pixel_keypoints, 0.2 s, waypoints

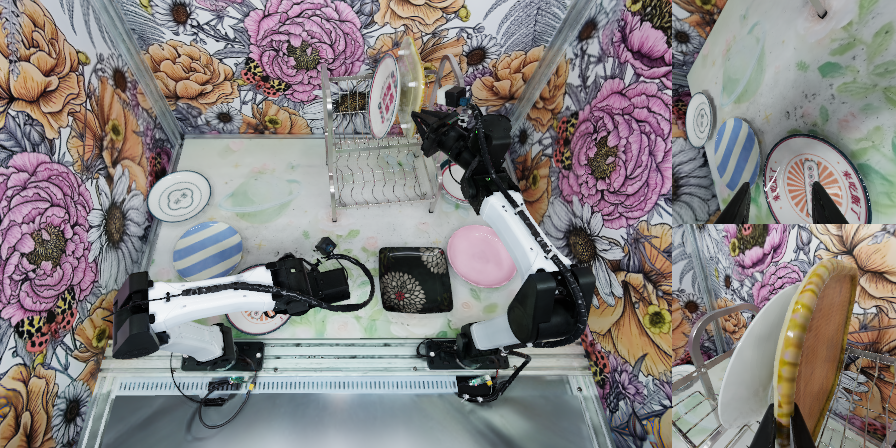R 183 -243 788, -61 -68 40, 79 -52 32, 10. L -105 97 825, -18 -24 95, 66 69 30, 39. Camera 951, 1 -50 -87

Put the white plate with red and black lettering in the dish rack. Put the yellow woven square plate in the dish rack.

R621387505578344507584338503 L460641531456623525438597517
